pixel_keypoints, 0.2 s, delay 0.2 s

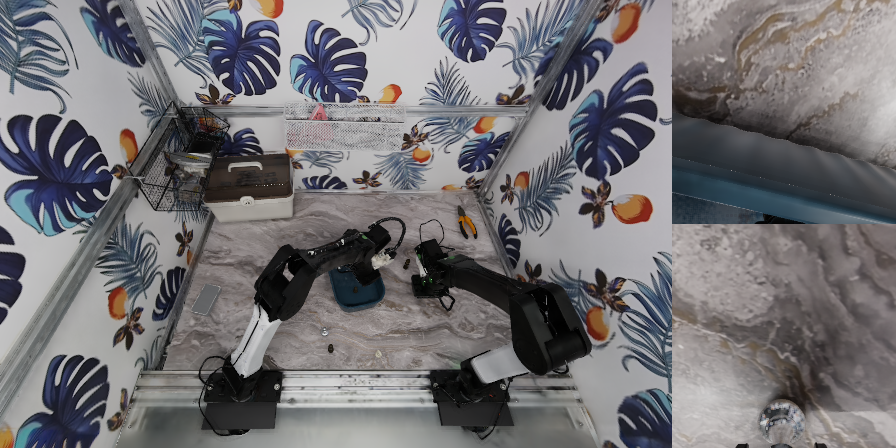R 279 220 906, -1 45 89, 100 -3 3, 29. L 99 182 937, 17 54 83, 48 69 -55, 14. Camera 887, 0 -62 -78

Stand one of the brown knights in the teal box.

R596588507579603506591603505 L525560506531587509527579503
